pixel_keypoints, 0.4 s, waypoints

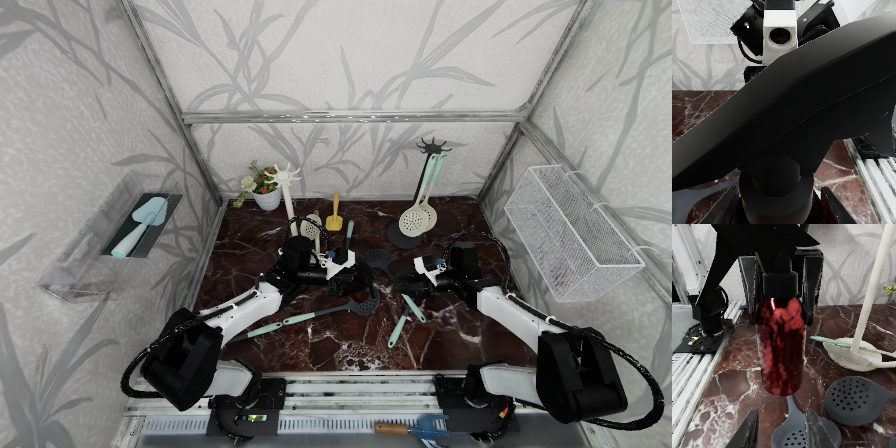R 166 162 745, -99 8 11, 1 -76 65, 29. L 66 144 724, 99 12 12, -1 76 -64, 49. Camera 869, -1 -64 -77

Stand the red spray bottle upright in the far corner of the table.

R605585502562613483558568519 L480575500526588519524575482
